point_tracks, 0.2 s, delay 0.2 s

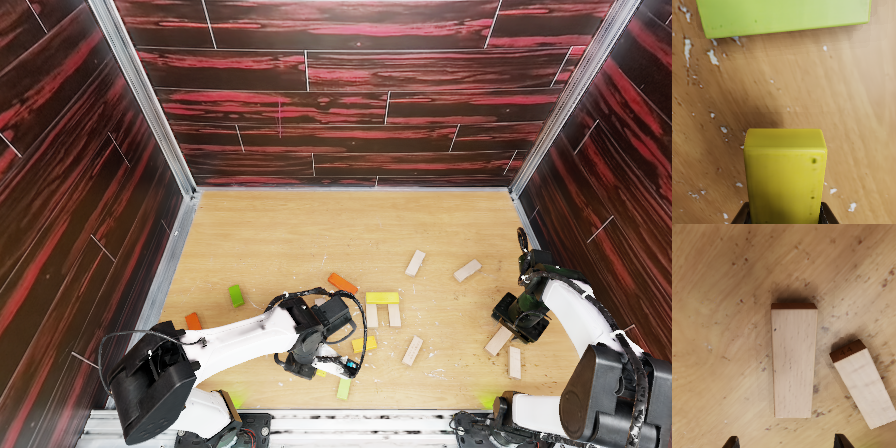R 411 257 822, 0 62 78, 68 58 -46, 44. L -65 324 795, -1 61 79, -34 74 -58, 28. Camera 881, 0 -62 -78
0: (528.0, 309.2, 0.728)
1: (494.1, 320.9, 0.837)
2: (518.1, 340.0, 0.808)
10: (305.1, 345.5, 0.701)
11: (304.2, 372.8, 0.781)
12: (312.3, 352.5, 0.809)

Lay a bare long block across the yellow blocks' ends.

0: (528.0, 309.2, 0.729)
1: (494.2, 321.0, 0.837)
2: (518.1, 340.0, 0.808)
10: (304.1, 344.5, 0.693)
11: (304.0, 370.6, 0.776)
12: (310.5, 354.6, 0.798)
